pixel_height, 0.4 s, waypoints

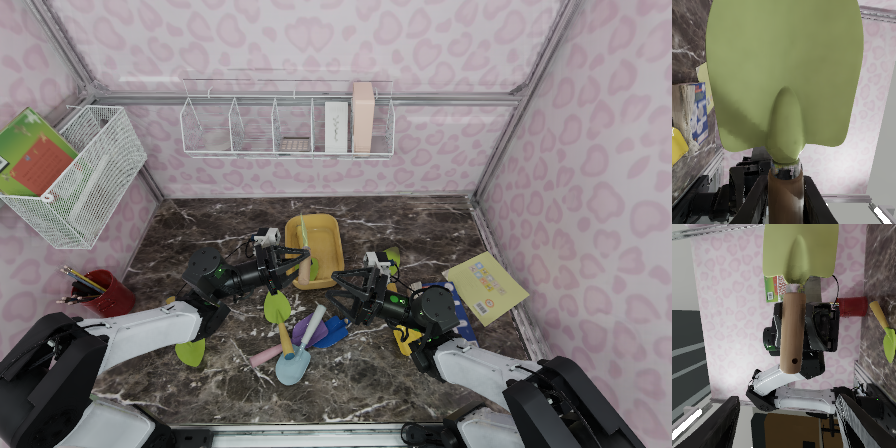R -3 542 288, -94 -16 29, -18 98 -5, 71. L -67 542 353, 95 -8 30, -11 -99 8, 23. Camera 803, 0 77 64, 100 0 0

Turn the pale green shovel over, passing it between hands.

R335285267502499501499 L305254280508500497477
